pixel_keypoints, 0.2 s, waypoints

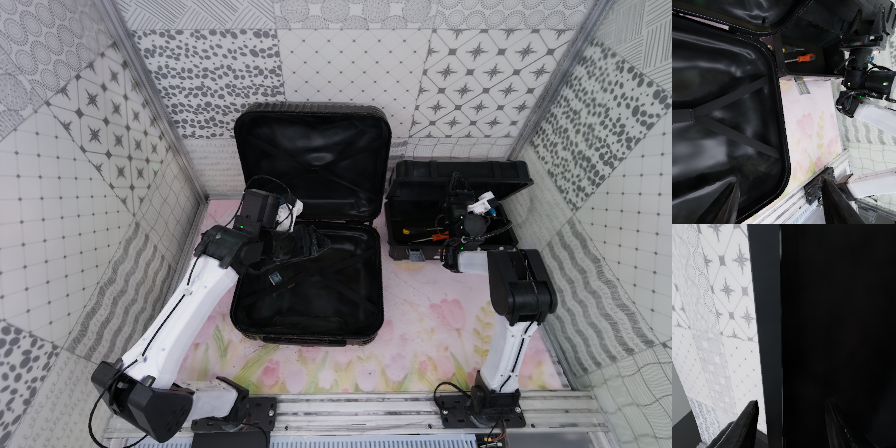R 348 -129 896, 3 -95 30, 1 31 95, 45. L -47 53 703, 65 11 75, 75 -26 -61, 55. Camera 895, 0 -62 -78

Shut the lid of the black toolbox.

R621487499621424502614436493 L439530500493529497468539503
